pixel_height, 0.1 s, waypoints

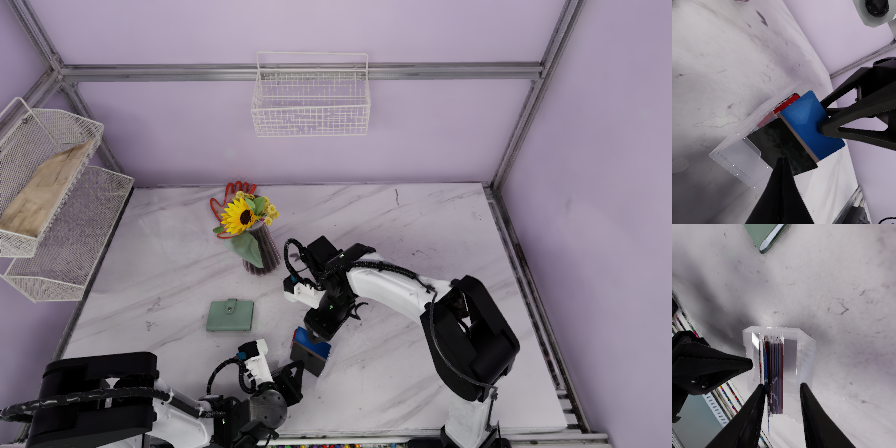R -40 799 348, -34 93 -14, 51 31 80, 33. L -82 835 287, 44 43 79, 66 -75 4, 0. Camera 882, 0 78 63, 100 0 0

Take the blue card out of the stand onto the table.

R317333083500500501499 L297369040498501503500
